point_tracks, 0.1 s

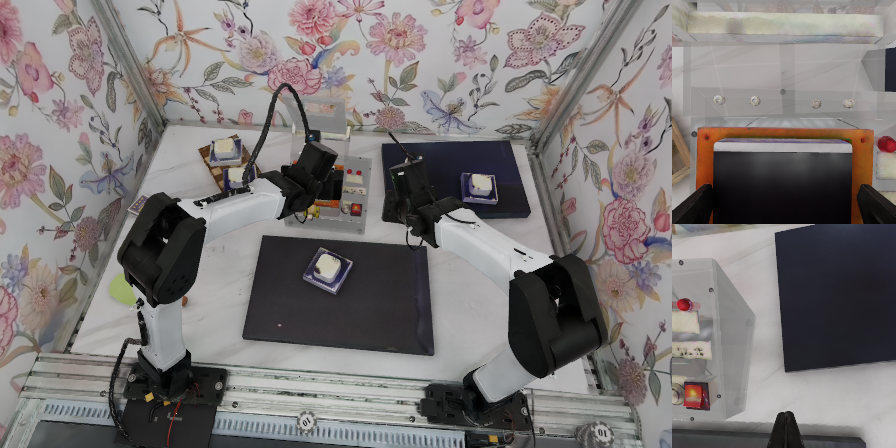R 146 -45 901, -4 -18 98, 99 14 6, 0. L -49 -112 945, 10 -29 95, 99 9 -7, 94. Camera 865, 1 -55 -83
0: (412.6, 211.8, 0.783)
1: (396.1, 203.5, 0.900)
2: (404.7, 204.7, 0.902)
10: (307.3, 187.5, 0.831)
11: (339.3, 179.0, 0.941)
12: (292.1, 175.2, 0.949)

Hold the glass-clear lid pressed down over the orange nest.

10: (298.5, 181.7, 0.797)
11: (336.1, 171.0, 0.900)
12: (287.4, 170.1, 0.918)
